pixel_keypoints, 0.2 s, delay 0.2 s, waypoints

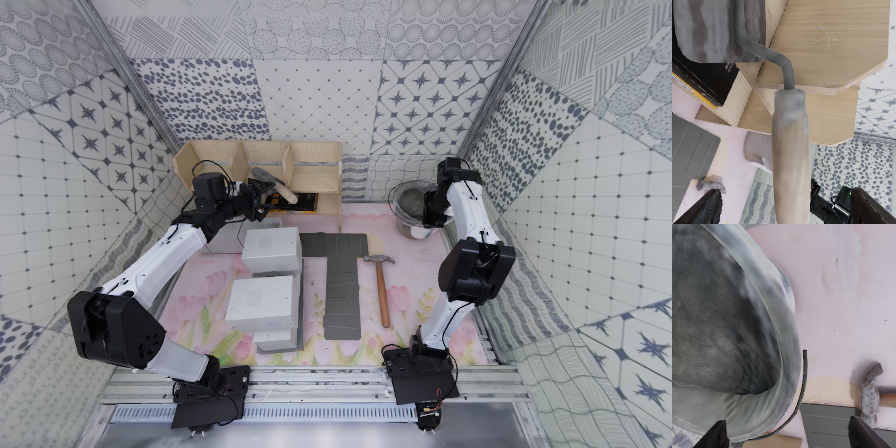R 326 -25 780, 5 36 93, -20 92 -34, 66. L -210 -90 706, 62 -33 71, 24 -79 -57, 71. Camera 804, 0 -63 -78

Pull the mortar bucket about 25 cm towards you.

R605467501593476498591505500 L400474479435439479434471478
